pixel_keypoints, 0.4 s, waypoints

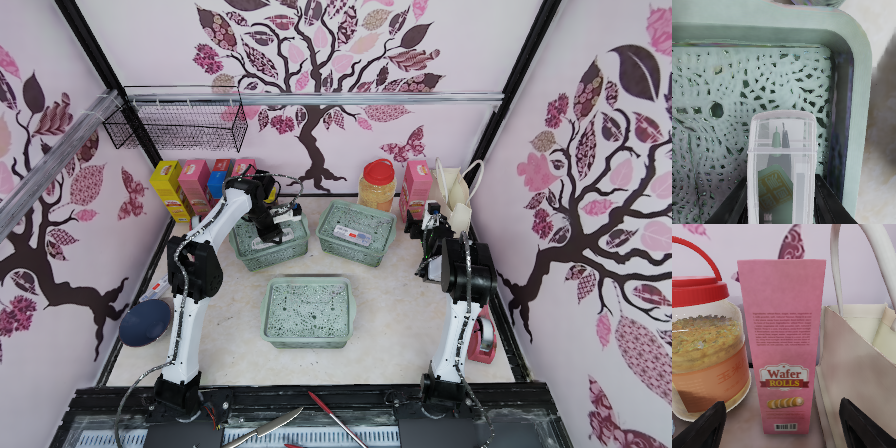R 291 -38 1020, -6 -76 65, 100 -5 3, 83. L -195 39 978, 23 54 81, 37 72 -59, 42. Camera 891, 0 -64 -77

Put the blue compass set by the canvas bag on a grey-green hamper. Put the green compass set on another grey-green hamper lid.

R593522514569480511600479511 L425487496442520509440514484
